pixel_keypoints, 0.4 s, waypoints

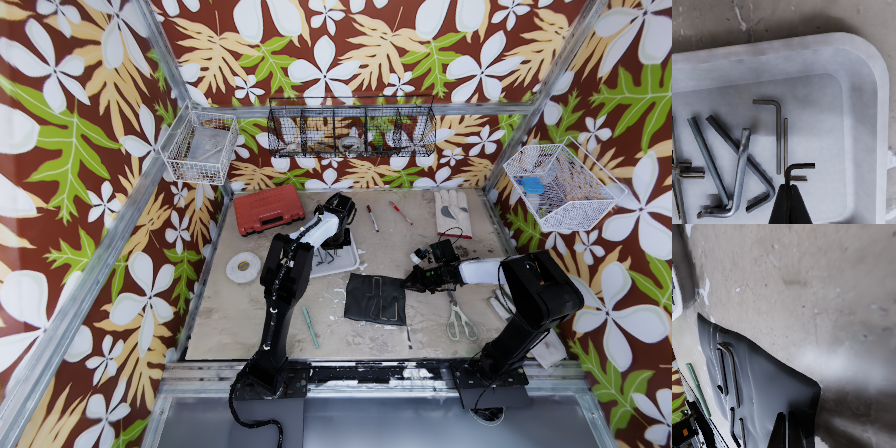R 231 210 938, -68 36 64, 72 48 50, 0. L 0 81 999, 2 42 91, 100 -7 1, 2. Camera 892, -2 -61 -79

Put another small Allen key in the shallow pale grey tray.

R599583511567596514571599512 L500519523502539519499538519
